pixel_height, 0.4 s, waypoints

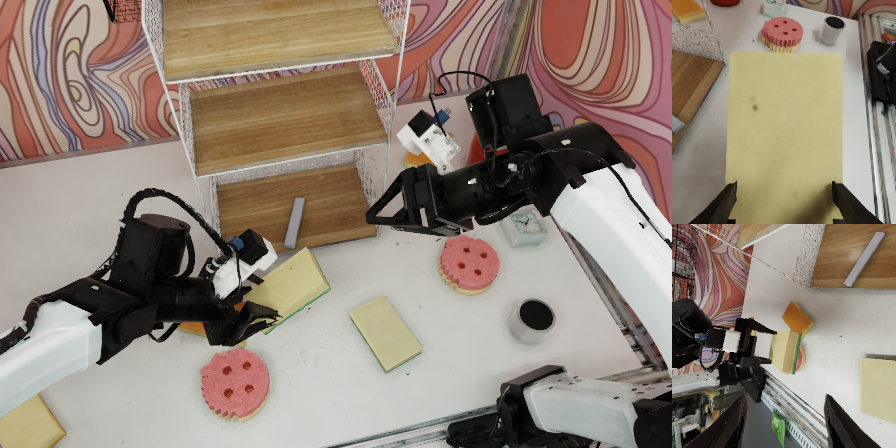R 62 509 380, -79 60 11, 60 72 34, 54. L -101 637 331, 76 59 28, 42 -11 -90, 57. Camera 789, 0 81 59, 100 1 0

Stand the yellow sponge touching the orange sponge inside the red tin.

R388219282500500501501 L298278194514480482460
